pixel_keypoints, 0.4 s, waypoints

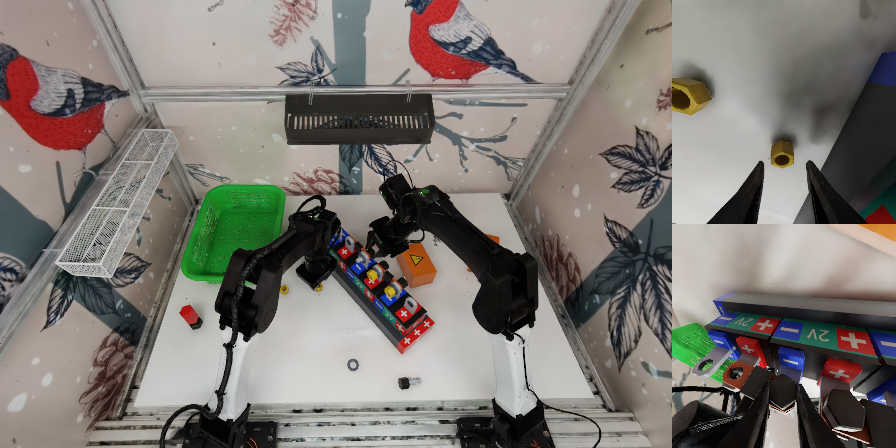R 98 73 899, -43 51 74, 53 81 -25, 24. L -51 167 972, 1 64 77, 68 -57 46, 40. Camera 887, 0 -64 -77

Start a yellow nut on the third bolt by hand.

R562507502534537497538546504 L480558515491579516474602512
